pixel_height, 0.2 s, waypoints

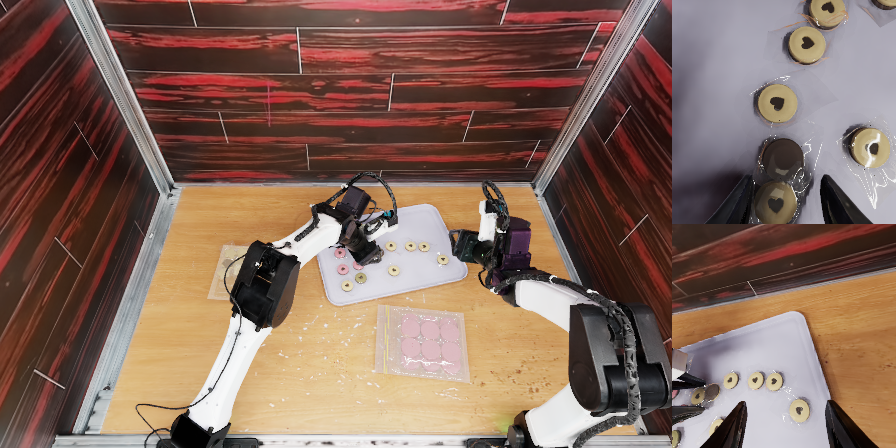R 305 761 573, -21 49 84, 95 30 6, 53. L 97 875 604, 50 85 19, 43 -5 -90, 46. Camera 899, 0 78 63, 100 0 0

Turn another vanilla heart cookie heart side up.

R463236138500500500501 L376241065508501493501
